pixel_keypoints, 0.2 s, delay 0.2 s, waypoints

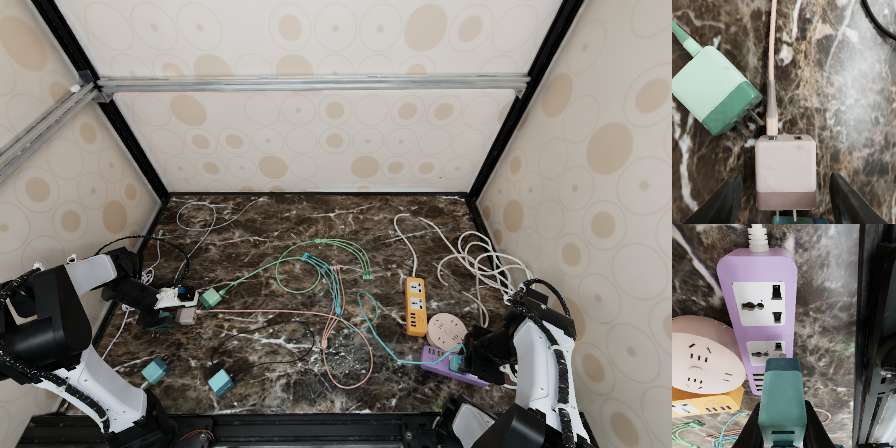R 285 309 666, -24 59 77, -29 72 -63, 26. L -418 242 800, 41 57 72, 7 76 -64, 62. Camera 798, 0 -64 -77

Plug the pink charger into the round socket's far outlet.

R663684501628697491629711516 L309611507344659506351615506
